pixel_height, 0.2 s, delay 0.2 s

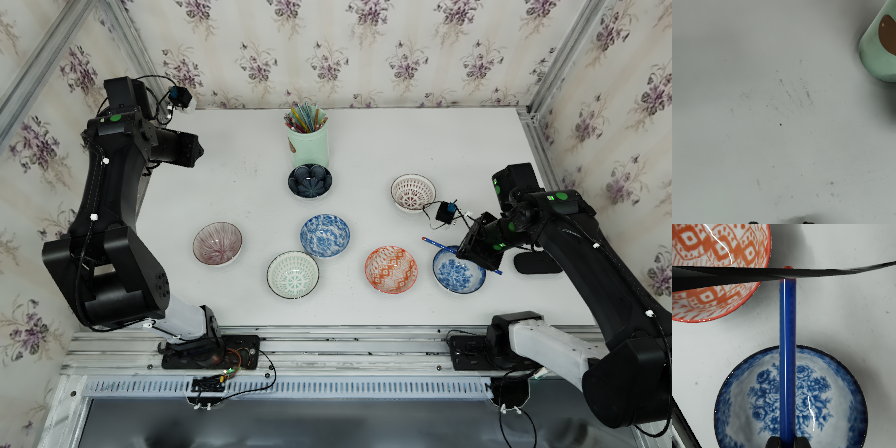R 255 693 354, -33 93 17, 48 1 88, 5. L -313 596 555, 17 78 60, 96 0 -26, 18. Camera 818, -1 85 52, 100 1 0

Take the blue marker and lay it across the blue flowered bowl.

R466259113498504497495 L194150223500500500499
